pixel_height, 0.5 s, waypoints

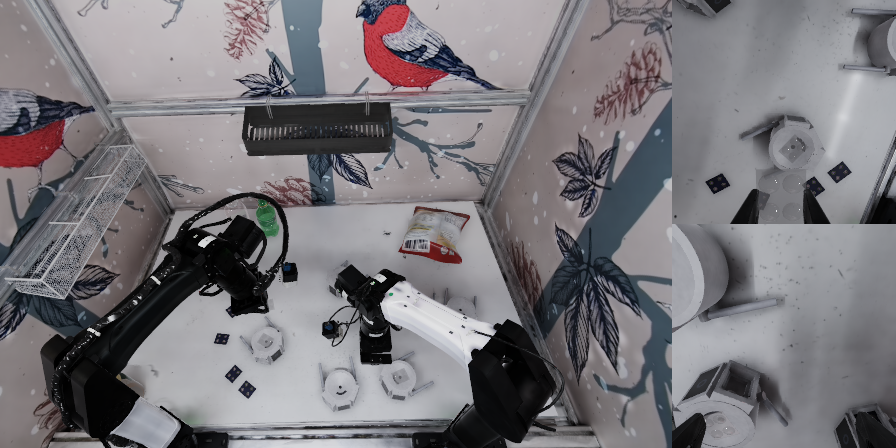R 65 790 306, 1 100 1, 0 -1 100, 94. L -187 694 358, 26 97 5, 26 -2 -96, 28. Camera 895, -2 76 65, 100 3 0

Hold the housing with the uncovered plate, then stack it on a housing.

R355366101499488501501 L264303209502501498495
